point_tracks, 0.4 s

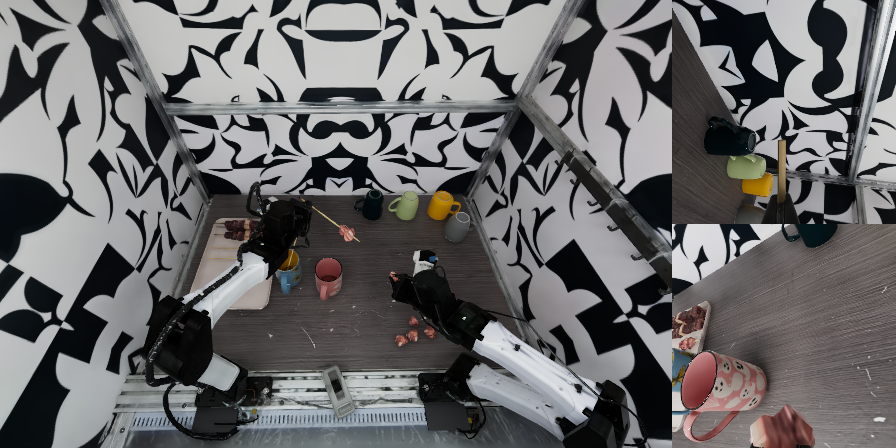R 168 155 806, -37 -25 90, 84 32 43, 16. L -83 -59 849, 31 -56 77, 19 -75 -63, 3. Camera 909, 1 -62 -78
0: (422.2, 299.2, 0.698)
1: (390.4, 277.2, 0.798)
2: (400.0, 280.2, 0.814)
10: (290.9, 227.1, 0.757)
11: (308.8, 201.2, 0.841)
12: (307.8, 207.3, 0.856)

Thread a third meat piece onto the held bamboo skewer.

0: (408.7, 292.2, 0.677)
1: (379.3, 256.1, 0.748)
2: (385.6, 259.7, 0.771)
10: (291.0, 227.1, 0.756)
11: (308.7, 201.5, 0.842)
12: (307.9, 206.8, 0.855)
